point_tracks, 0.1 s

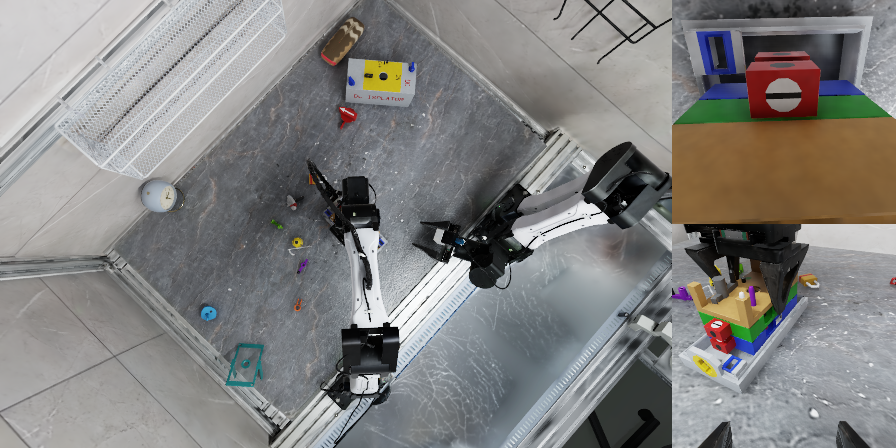R 231 30 855, -89 -30 35, 35 -94 7, 60. L 49 4 871, 1 7 100, 74 -67 4, 72. Camera 928, 0 -7 -100
0: (467.4, 249.9, 0.814)
1: (416.7, 249.0, 0.853)
2: (426.5, 221.3, 0.858)
10: (356.3, 222.1, 0.752)
11: (366.2, 214.3, 0.873)
12: (341.5, 236.7, 0.869)

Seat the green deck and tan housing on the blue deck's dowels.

0: (467.4, 249.9, 0.814)
1: (416.7, 248.9, 0.853)
2: (426.4, 221.3, 0.858)
10: (356.5, 221.8, 0.755)
11: (367.9, 212.8, 0.877)
12: (339.7, 238.5, 0.872)
